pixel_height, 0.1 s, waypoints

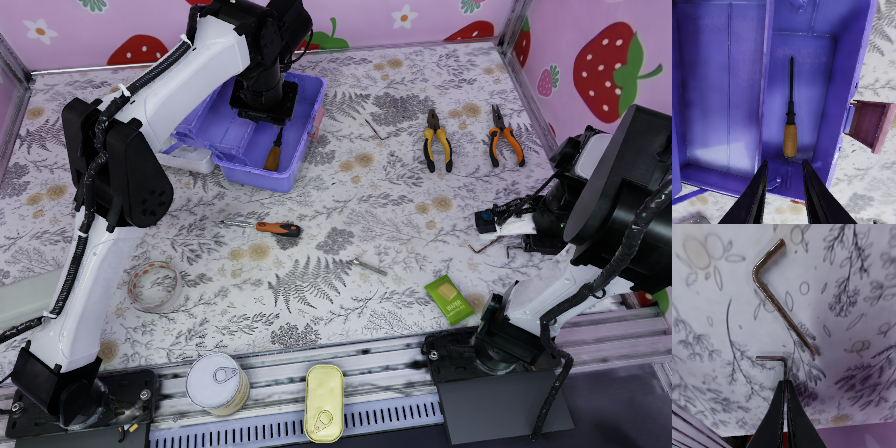R 348 684 353, 2 100 1, 8 -1 100, 4. L -121 579 554, -8 96 28, 98 12 -14, 33. Camera 697, 0 86 50, 100 0 0

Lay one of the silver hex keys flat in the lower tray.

R532243033498500501496 L265116153503521496523
